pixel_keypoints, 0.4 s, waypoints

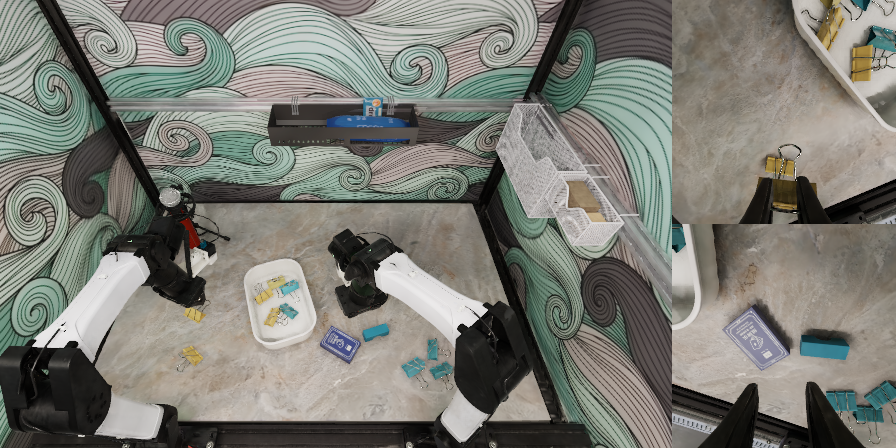R 46 202 827, -10 57 82, 92 -25 29, 32. L -329 177 822, 14 54 83, 91 27 -32, 19. Camera 893, 0 -66 -75

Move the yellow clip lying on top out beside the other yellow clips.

R500572525487604530504596526 L329583492360612501352608492
